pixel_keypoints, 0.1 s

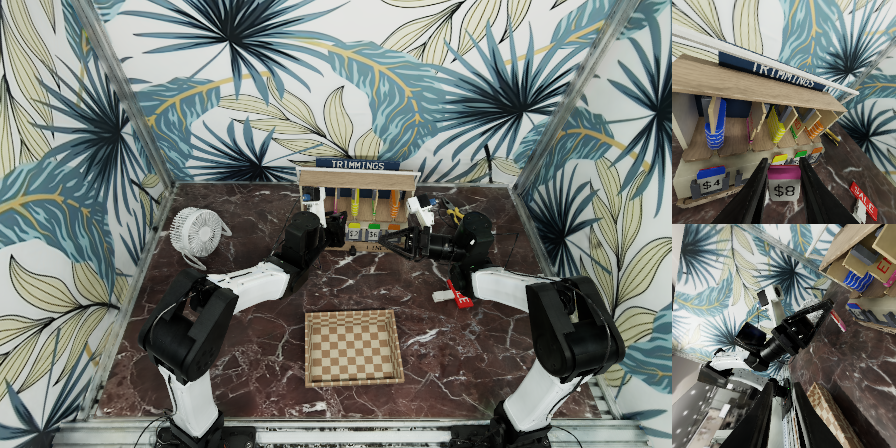R 108 37 812, -99 -12 7, 4 24 97, 19. L 4 -21 905, 46 -52 72, 85 3 -52, 31. Camera 879, 2 -62 -78

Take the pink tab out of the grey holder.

R603535500549522496548527504 L470525489512492475498491480
